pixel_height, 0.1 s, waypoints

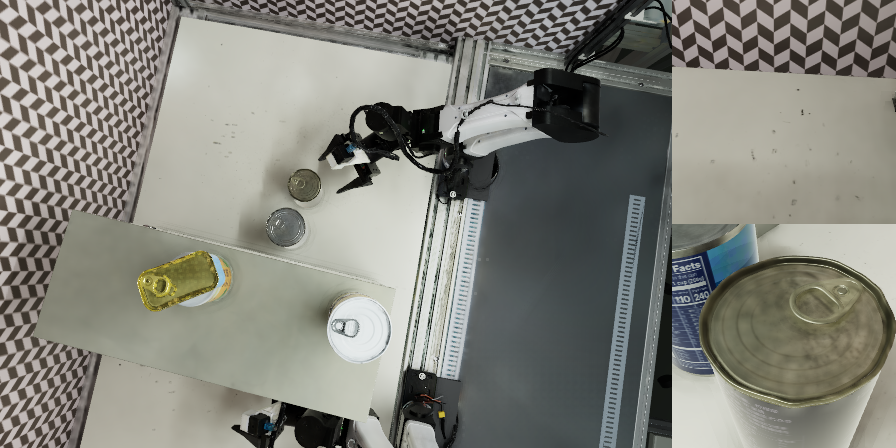R -14 942 205, -80 43 -42, -46 1 89, 78. L -202 918 -280, -98 16 9, 10 0 100, 95. Camera 1038, -1 100 10, 100 1 0

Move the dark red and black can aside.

R323177089500500500517 L241403121500500500500
